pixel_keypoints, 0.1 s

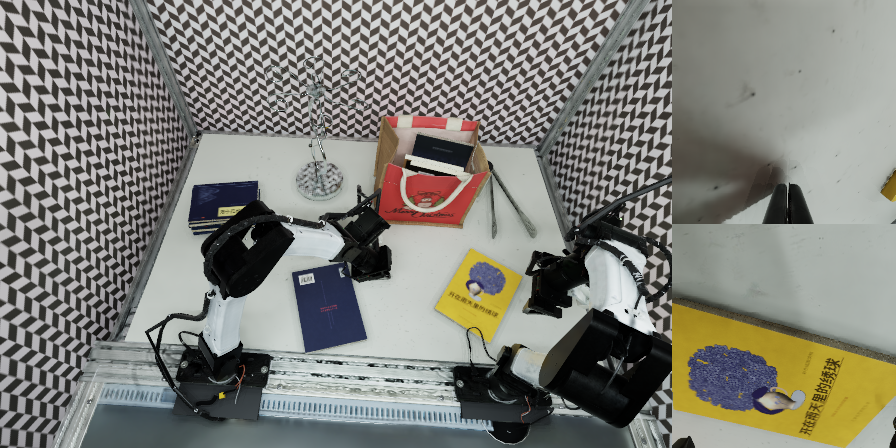R 427 147 806, -14 45 88, -32 82 -47, 84. L 129 130 933, 58 46 67, 82 -30 -49, 0. Camera 867, 0 -55 -83

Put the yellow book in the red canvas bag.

R731594536710592526692650534 L526548500
